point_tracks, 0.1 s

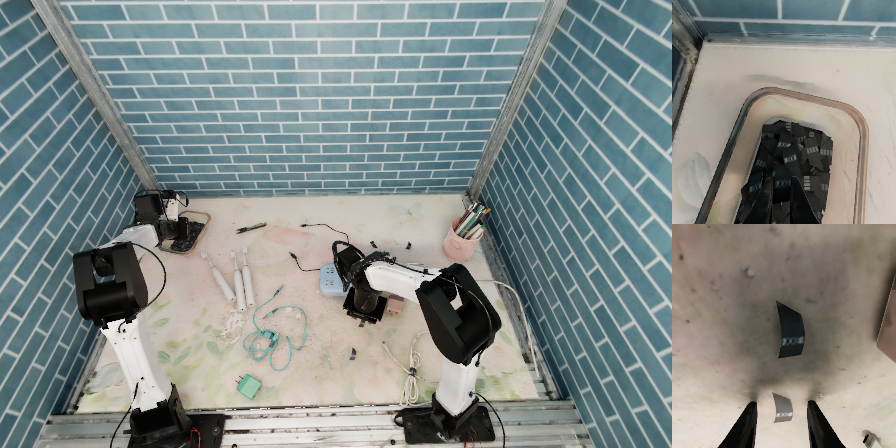R 75 258 914, 1 65 76, 94 26 -23, 36. L -491 9 1064, -4 -7 100, 100 -4 4, 13. Camera 881, 0 -65 -76
0: (365.9, 296.6, 0.824)
1: (353.6, 314.7, 0.921)
2: (372.9, 321.3, 0.908)
10: (164.9, 230.1, 0.945)
11: (187.9, 226.6, 1.065)
12: (177.3, 227.1, 1.064)

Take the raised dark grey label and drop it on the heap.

0: (366.0, 296.5, 0.824)
1: (353.6, 314.6, 0.921)
2: (373.0, 321.3, 0.908)
10: (164.1, 229.2, 0.940)
11: (191.2, 225.7, 1.061)
12: (172.6, 226.5, 1.059)
